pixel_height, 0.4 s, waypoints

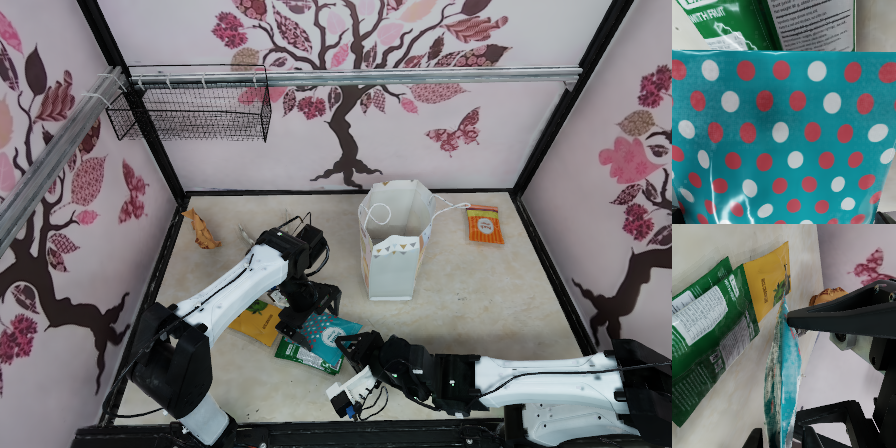R 12 719 283, -72 44 53, -36 -90 25, 21. L -38 732 324, 34 91 -25, 59 0 81, 93. Camera 884, 0 76 64, 100 0 0

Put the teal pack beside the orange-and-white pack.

R345345167500499500496 L313317185501500501501
